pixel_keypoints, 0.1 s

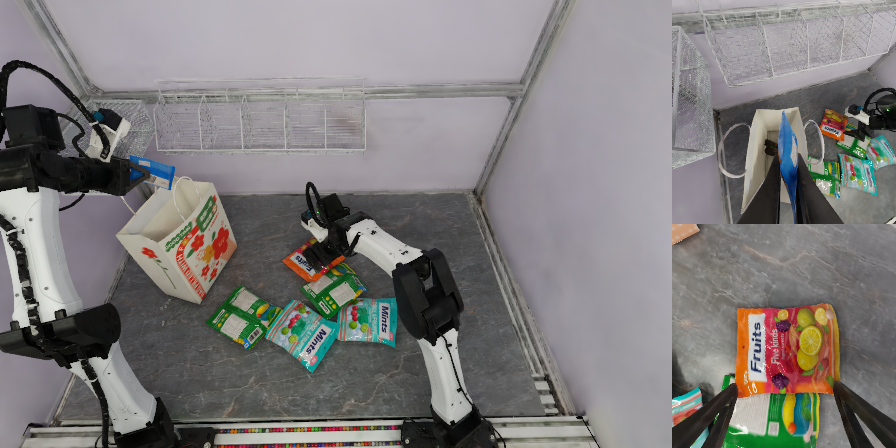R -35 83 976, -31 32 89, 72 -53 45, 96. L -403 -103 709, 31 -14 94, 94 21 -28, 13. Camera 881, 0 -64 -77

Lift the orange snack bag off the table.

R499527509470564507501526510 L251429515313432515303429513
